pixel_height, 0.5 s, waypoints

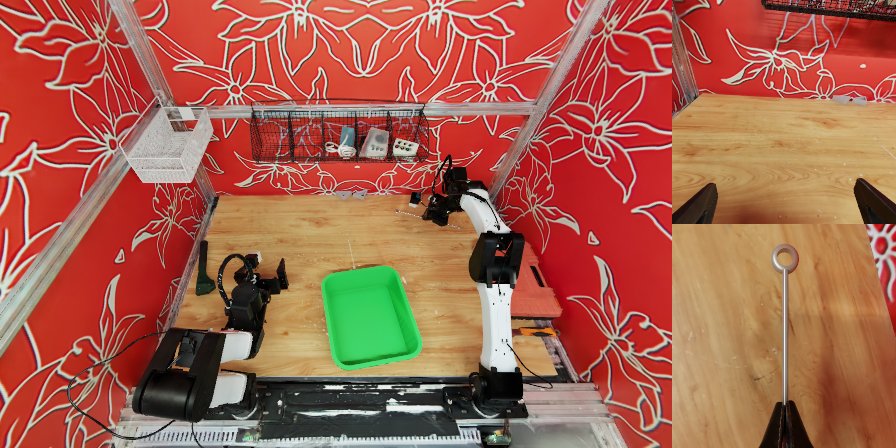R 322 801 705, -35 87 34, 30 -24 92, 4. L -213 736 467, 1 14 99, 100 -8 0, 92. Camera 873, -1 76 64, 100 1 0

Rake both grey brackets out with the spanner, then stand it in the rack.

R401206132497553567496 L293244167492538437500
